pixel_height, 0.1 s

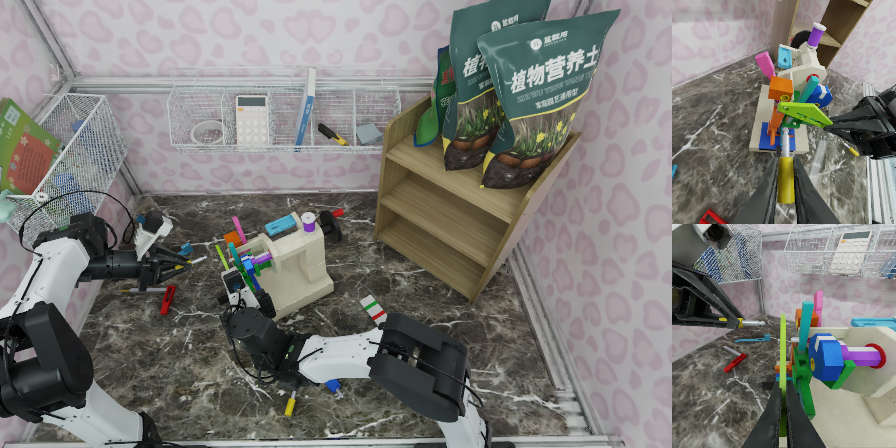R -216 705 414, -49 18 85, 87 1 50, 6. L -328 675 458, 82 48 32, 48 -26 -84, 13. Camera 879, -1 77 64, 100 1 0

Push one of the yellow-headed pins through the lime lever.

R238289175497500498494 L185264204500500500487
